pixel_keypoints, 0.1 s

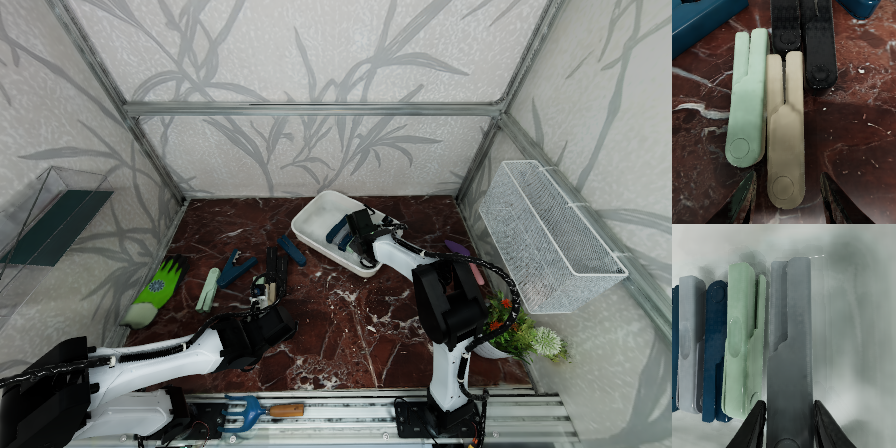R 102 83 892, 7 12 99, 79 60 -13, 31. L -195 268 747, -8 2 100, 99 -7 8, 46. Camera 795, 0 -64 -77

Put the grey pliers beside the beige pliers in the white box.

R531535518523529515534541518 L421671510441643508421645510
